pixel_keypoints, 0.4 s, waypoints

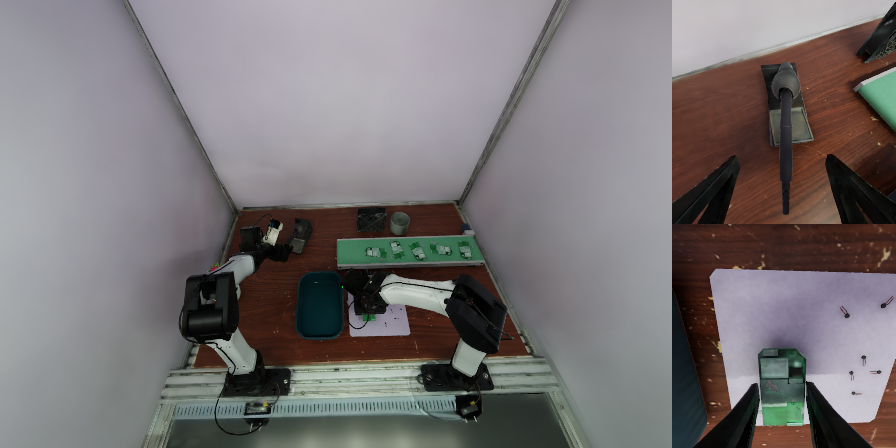R 115 297 865, 5 48 88, 100 -6 -2, 44. L -222 83 976, 33 -13 94, 92 29 -28, 86. Camera 898, -3 -64 -77

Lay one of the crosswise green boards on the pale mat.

R532615510522624511537623512 L427541501457538501434526501
